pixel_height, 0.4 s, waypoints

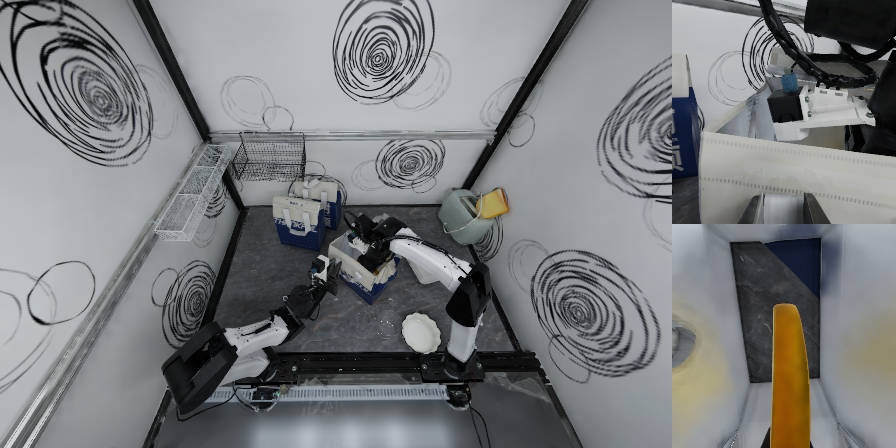R 126 728 402, -4 99 12, 74 -5 67, 9. L 3 667 378, 54 -5 84, 83 -12 -54, 22. Camera 901, 0 77 64, 100 0 0

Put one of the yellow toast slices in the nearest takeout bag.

R369273106499500492491 L335263236501498498490
